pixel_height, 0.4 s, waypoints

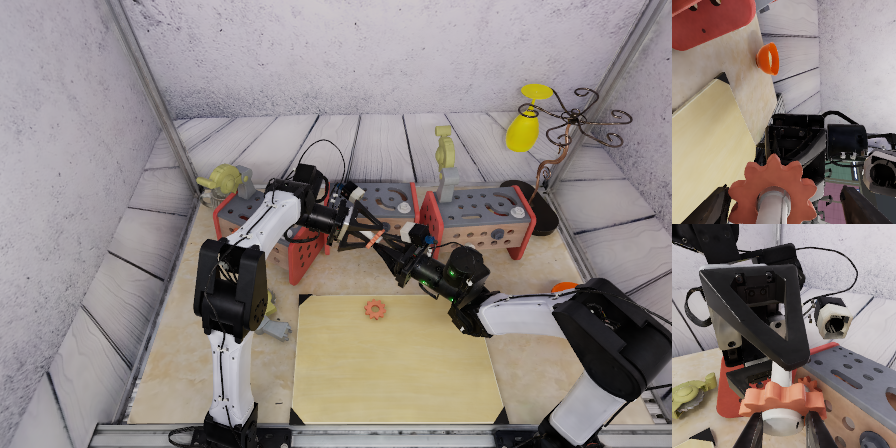R 88 635 480, -79 -5 61, 61 -3 79, 26. L 66 622 498, 95 25 -19, 22 -96 -17, 68. Camera 848, -2 76 65, 100 2 0

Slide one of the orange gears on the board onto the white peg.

R388249198495510500484 L357219235513501507499
